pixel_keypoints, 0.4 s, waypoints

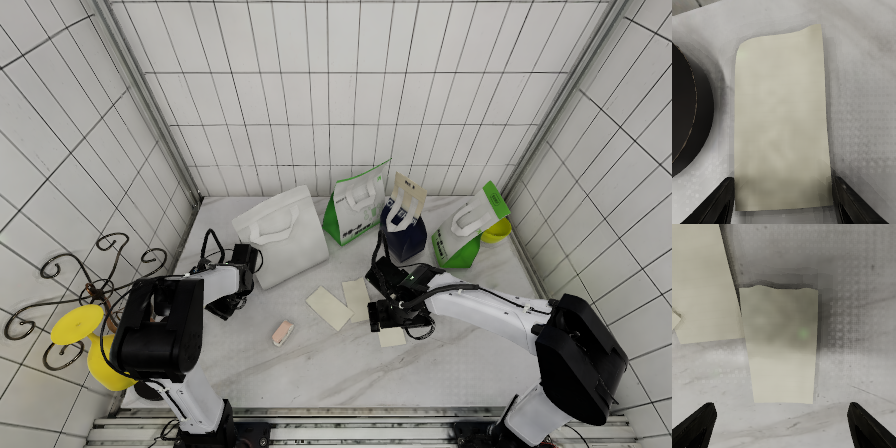R 148 250 757, -2 54 84, 99 -8 7, 93. L -325 218 843, -54 39 75, 33 -71 61, 65. Camera 803, 0 -64 -77

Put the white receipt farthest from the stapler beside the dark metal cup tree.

R567624499536648499579642499 L398599496393595494378630500
